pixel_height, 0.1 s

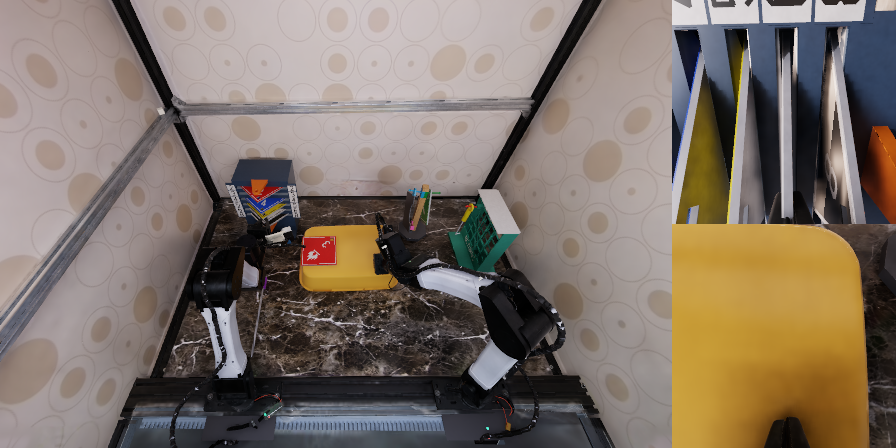R 155 795 509, -10 74 67, 99 2 13, 0. L -259 749 643, 4 0 100, -1 100 0, 5. Camera 879, -1 77 64, 100 1 0

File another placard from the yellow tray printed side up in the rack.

R384261076497499499500 L265220127499500499512
